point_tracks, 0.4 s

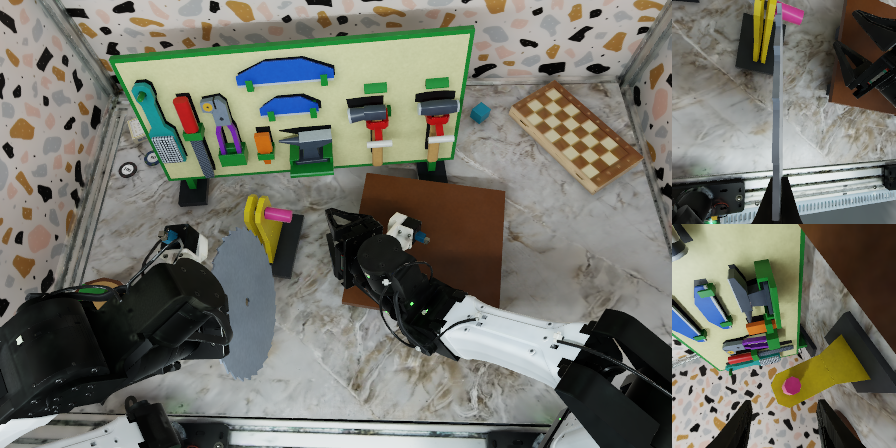R -4 4 780, -52 -54 66, 1 77 64, 49. L -148 115 615, 25 0 97, 96 -10 -25, 3. Camera 860, -6 -44 -90
0: (376.7, 271.8, 0.701)
1: (333.3, 209.5, 0.758)
2: (333.9, 242.5, 0.802)
10: (161.3, 337.1, 0.498)
11: (226.5, 314.8, 0.612)
12: (210.4, 315.7, 0.617)

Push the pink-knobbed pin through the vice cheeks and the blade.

0: (344.0, 279.0, 0.713)
1: (299.9, 216.3, 0.762)
2: (301.0, 247.5, 0.808)
10: (165.8, 326.4, 0.529)
11: (213.9, 318.5, 0.647)
12: (199.5, 316.1, 0.649)
